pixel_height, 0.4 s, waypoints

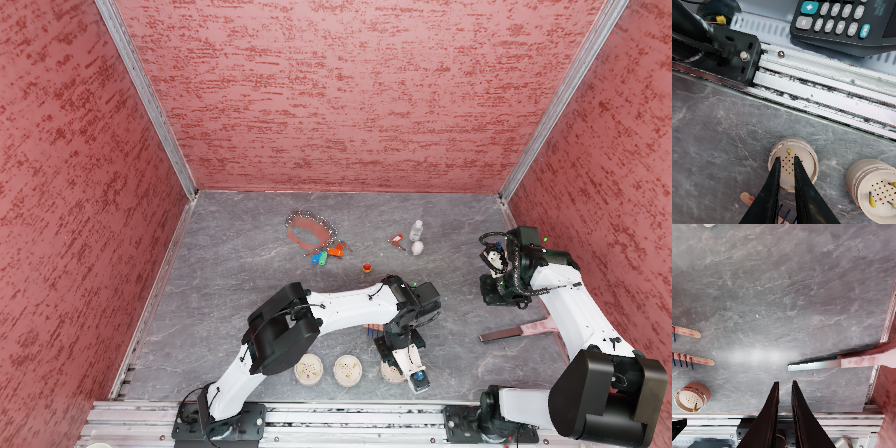R 394 746 377, 0 98 21, 100 0 -1, 13. L 171 812 228, 22 89 -40, -94 9 -32, 13. Camera 882, 1 77 63, 100 -1 0

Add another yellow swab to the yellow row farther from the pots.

R489298136500500500501 L401371041500500501501
